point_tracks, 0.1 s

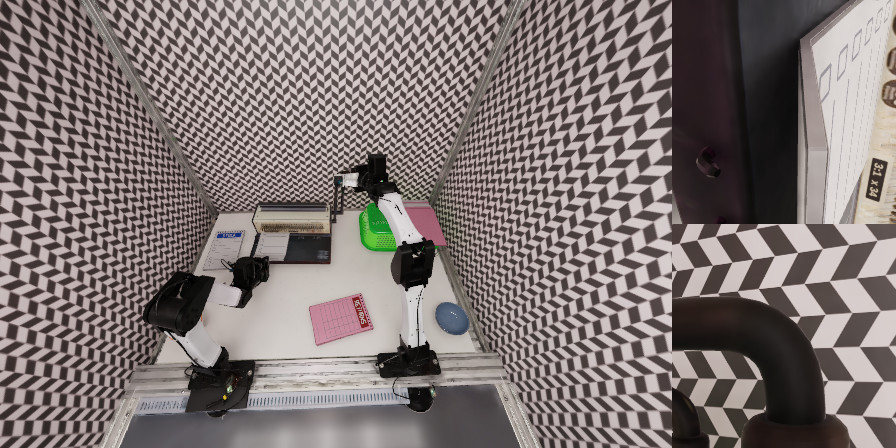R 60 -205 906, -46 -40 79, 0 -89 -46, 24. L -297 151 964, 13 -38 91, 0 -92 -39, 2. Camera 883, 0 -65 -76
0: (367.9, 180.8, 0.812)
1: (350.6, 178.6, 0.916)
2: (351.0, 167.8, 0.896)
10: (253.7, 275.9, 0.854)
11: (266.4, 257.0, 0.960)
12: (267.0, 261.5, 0.969)

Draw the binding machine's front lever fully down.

0: (367.9, 181.9, 0.807)
1: (350.7, 179.4, 0.911)
2: (350.9, 169.2, 0.893)
10: (253.2, 274.9, 0.854)
11: (265.4, 255.9, 0.959)
12: (266.0, 259.9, 0.967)
